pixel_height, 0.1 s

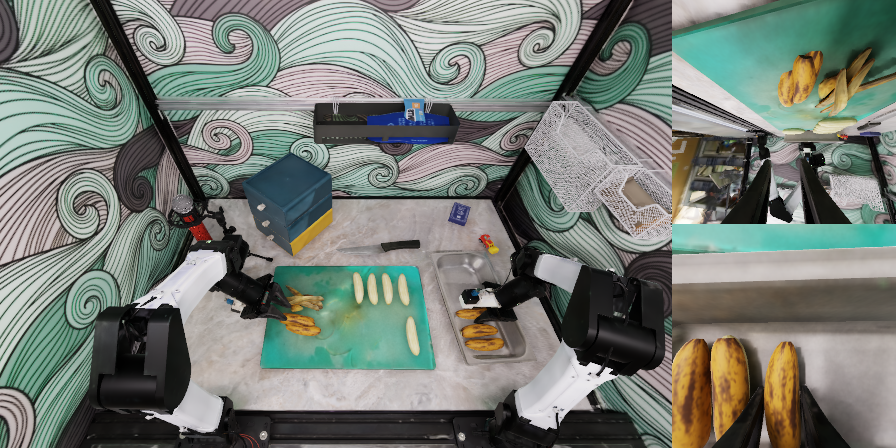R 391 781 336, -43 90 -3, -6 1 100, 37. L -128 679 298, 67 73 -13, 17 1 98, 29. Camera 799, 0 76 65, 100 0 0

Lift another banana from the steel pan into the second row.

R476314017500500499495 L284311120500500500501
